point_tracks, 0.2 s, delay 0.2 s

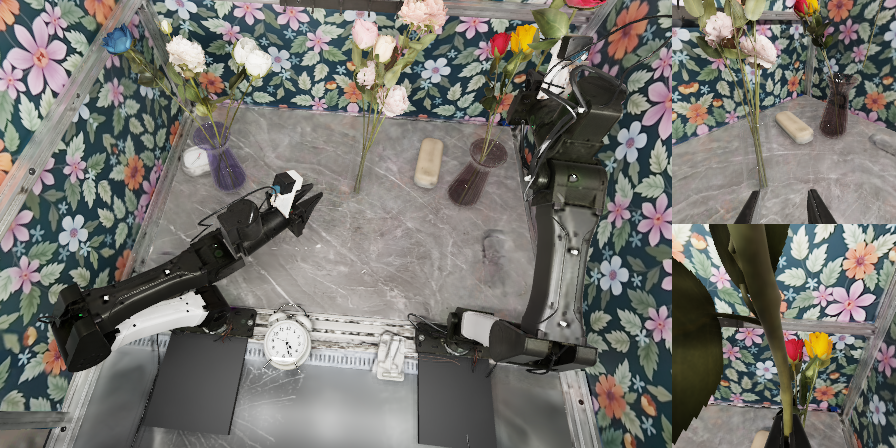R 347 -259 629, 5 -84 54, 100 2 -6, 4. L -51 -68 782, 72 -57 39, 69 65 -33, 29. Camera 946, 1 -46 -89
0: (551.3, 123.9, 0.565)
1: (525.8, 77.0, 0.630)
2: (539.7, 77.0, 0.629)
10: (269.3, 224.2, 0.736)
11: (320.4, 199.9, 0.774)
12: (305.3, 186.0, 0.790)

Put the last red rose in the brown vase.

0: (562.9, 109.5, 0.579)
1: (544.8, 67.0, 0.647)
2: (556.6, 67.6, 0.644)
10: (269.3, 224.3, 0.736)
11: (320.4, 200.0, 0.774)
12: (305.2, 185.9, 0.791)
